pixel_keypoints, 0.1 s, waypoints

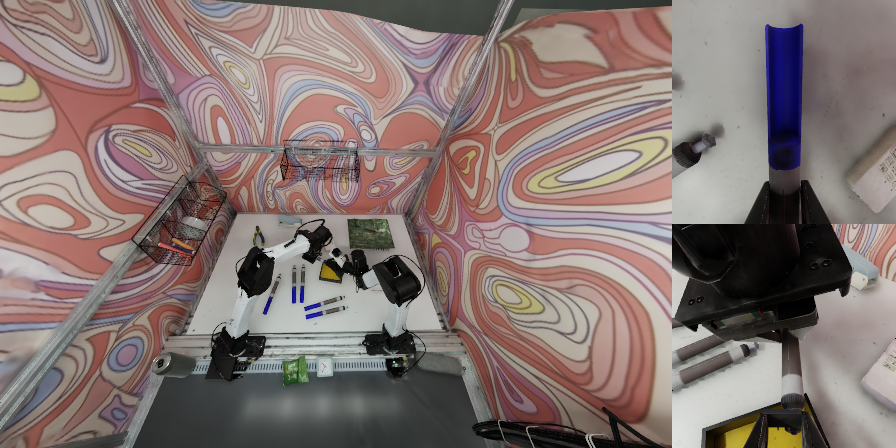R -36 193 951, -85 -11 51, 46 -64 62, 24. L -126 164 994, -15 36 92, 45 -80 39, 18. Camera 921, 3 -66 -75

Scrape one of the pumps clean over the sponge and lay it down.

R514563501492557508494552492 L477539500477544496475549503
